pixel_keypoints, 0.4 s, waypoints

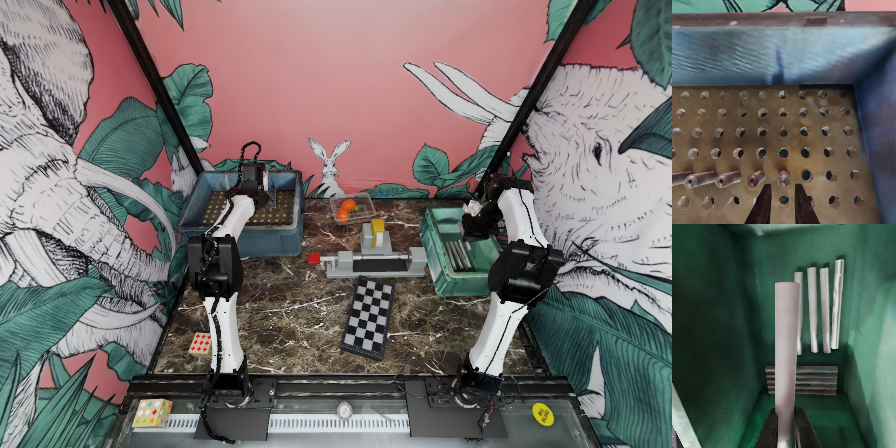R 430 50 893, -12 58 81, 99 12 6, 11. L -255 -94 1005, -2 -8 100, 100 -1 2, 17. Camera 879, 0 -64 -77

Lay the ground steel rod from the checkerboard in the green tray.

R637515595615540587620540588 L424464506438463505425463505
